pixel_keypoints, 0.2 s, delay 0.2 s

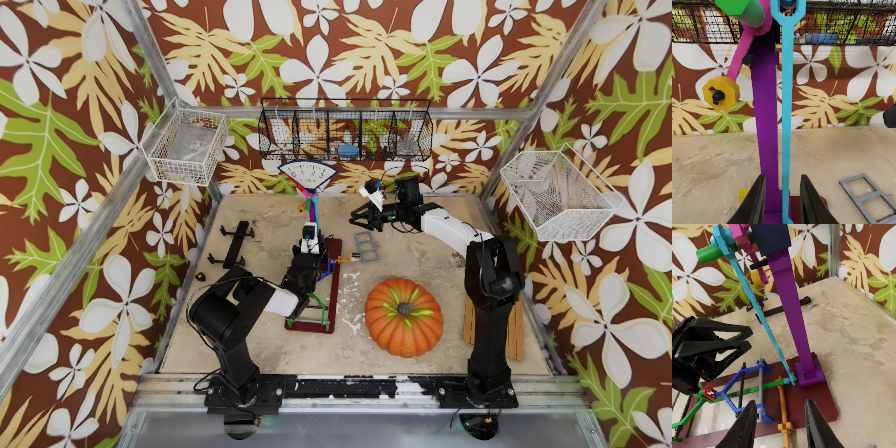R 58 -18 881, -93 13 33, 21 -56 80, 35. L -66 27 875, 10 -77 64, 99 7 -7, 25. Camera 881, 0 -63 -78

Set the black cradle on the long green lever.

R556483500517500496519483504 L456559503472517517456515518
